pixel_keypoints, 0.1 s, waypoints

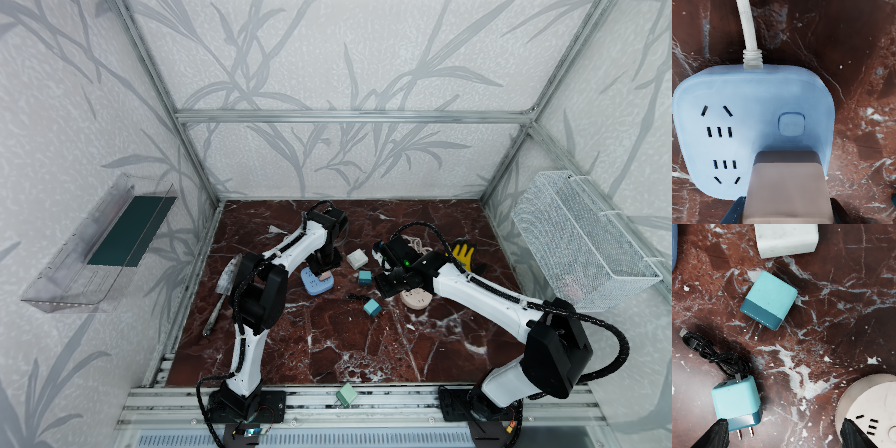R 152 176 823, -18 30 94, 89 -36 28, 61. L -39 154 891, -2 63 78, 89 -34 30, 40. Camera 864, 1 -63 -78

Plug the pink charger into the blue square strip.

R567580501538597499562578502 L488541501494566498482575502
